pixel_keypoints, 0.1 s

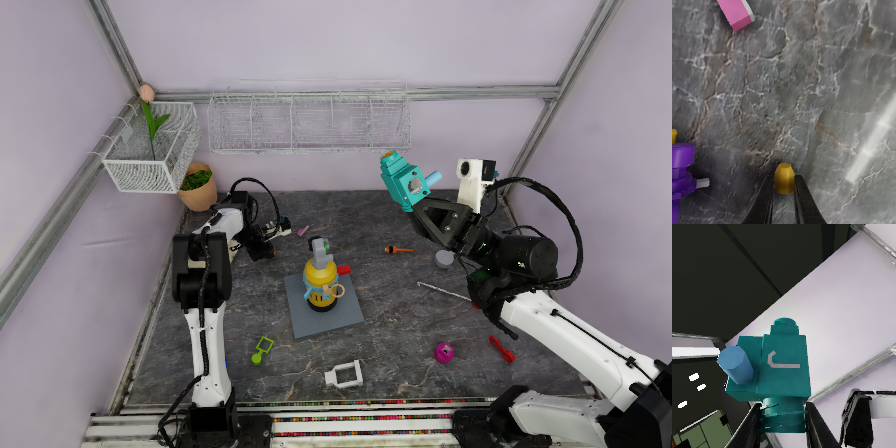R 113 -29 485, -82 -43 -38, -30 -24 92, 33. L -208 92 1036, 30 46 84, 50 67 -55, 13. Camera 878, 0 -63 -77

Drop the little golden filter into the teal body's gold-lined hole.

R632520500581473532573468470 L413513484434542489432535482
